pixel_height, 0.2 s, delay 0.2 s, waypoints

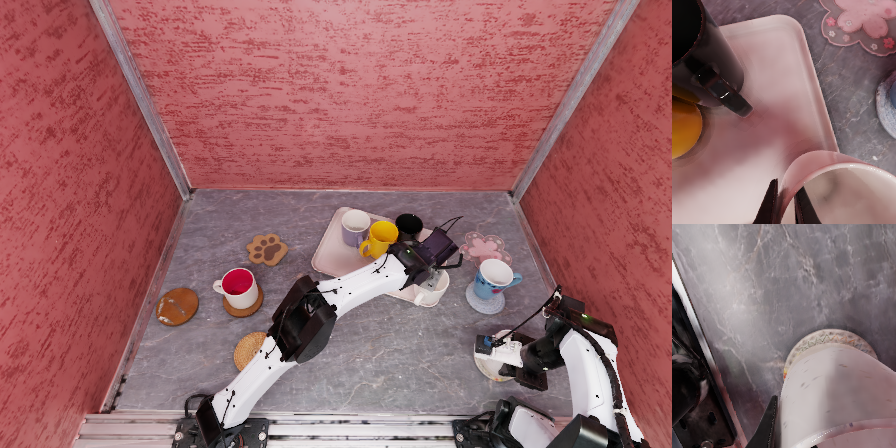R 387 809 240, -24 97 5, 27 2 96, 9. L 237 791 490, 32 81 49, 84 1 -55, 13. Camera 883, 1 77 63, 100 -1 0

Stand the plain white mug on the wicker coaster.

R505371074501500500531 L426257160500501500487
